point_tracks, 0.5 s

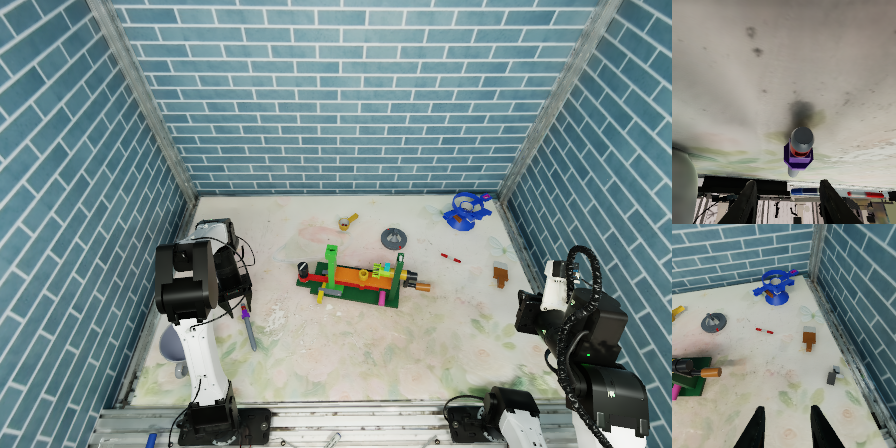R 396 147 675, 15 -31 94, 98 15 -11, 32. L -263 239 915, 18 92 36, 92 -29 27, 45. Camera 903, 1 -64 -77
0: (559.3, 332.8, 0.563)
1: (517.7, 294.2, 0.678)
2: (544.3, 298.5, 0.673)
10: (227.6, 273.1, 0.872)
11: (252.3, 306.5, 0.924)
12: (228.6, 315.0, 0.906)

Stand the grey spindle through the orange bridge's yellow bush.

0: (559.3, 332.7, 0.563)
1: (517.8, 294.1, 0.678)
2: (544.4, 298.5, 0.673)
10: (232.1, 279.3, 0.886)
11: (256.4, 310.2, 0.944)
12: (233.4, 318.7, 0.927)
